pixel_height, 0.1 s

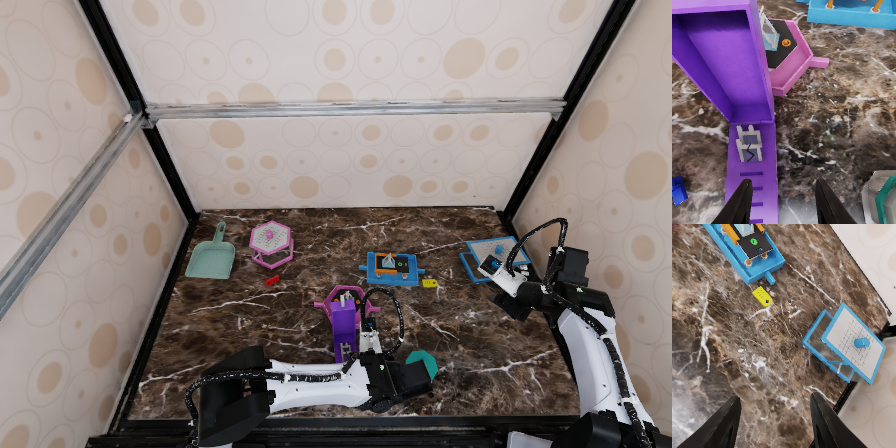R 383 710 431, -22 77 60, 64 -36 68, 51. L 66 815 313, -5 73 68, 100 2 6, 43. Camera 907, -1 74 67, 100 1 0

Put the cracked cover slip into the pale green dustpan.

R498290197500500500501 L356356072513494501499
